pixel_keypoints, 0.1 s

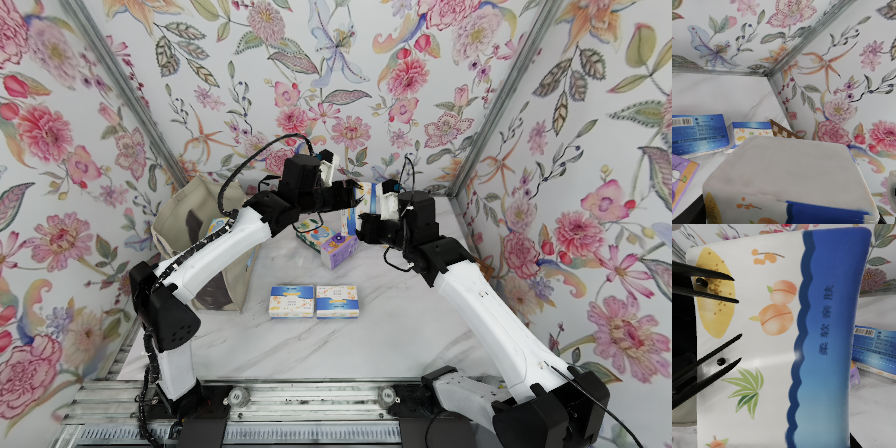R 68 -5 645, -55 -24 80, 82 4 57, 54. L 47 -76 657, 77 -16 62, 61 -8 -79, 77. Camera 793, 0 -64 -77

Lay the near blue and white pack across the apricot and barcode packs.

R561515498509495482540497511 L481465497531454502507462493
